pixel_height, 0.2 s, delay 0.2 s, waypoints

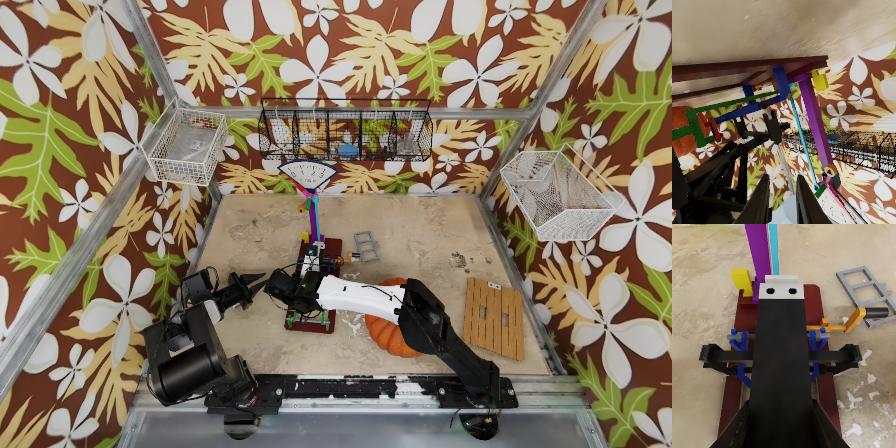R -67 768 416, 7 66 75, 99 1 -11, 39. L -219 769 405, 71 29 65, -58 -28 76, 19. Camera 881, 0 78 63, 100 0 0

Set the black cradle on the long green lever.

R313277107501498499461 L264279111500501500501
